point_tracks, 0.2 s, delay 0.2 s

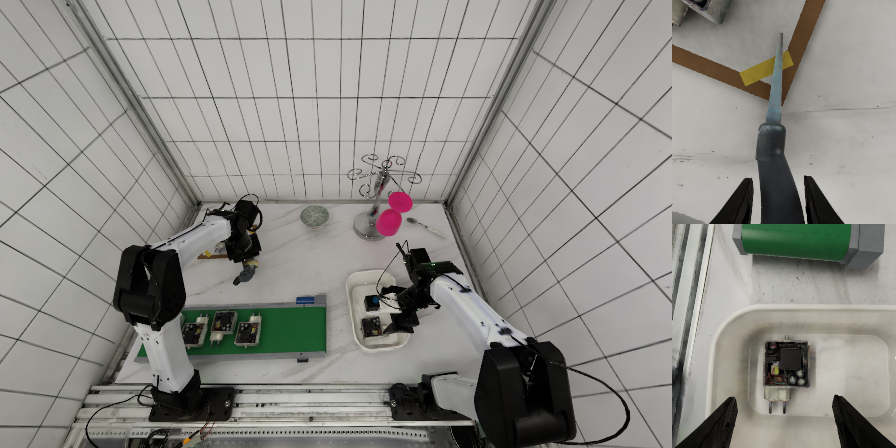R 135 263 691, -49 62 61, -12 -75 65, 73. L -307 114 858, -12 50 86, 91 -29 30, 35. Camera 800, 0 -65 -76
0: (413.3, 299.1, 0.617)
1: (388.3, 334.5, 0.661)
2: (380.1, 301.5, 0.721)
10: (240.9, 241.5, 0.755)
11: (256.1, 254.1, 0.866)
12: (240.3, 259.2, 0.850)

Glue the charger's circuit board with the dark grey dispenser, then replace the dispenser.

0: (413.4, 299.1, 0.618)
1: (388.4, 334.4, 0.661)
2: (380.1, 301.8, 0.721)
10: (261.3, 246.4, 0.734)
11: (270.8, 253.0, 0.850)
12: (259.6, 257.4, 0.839)
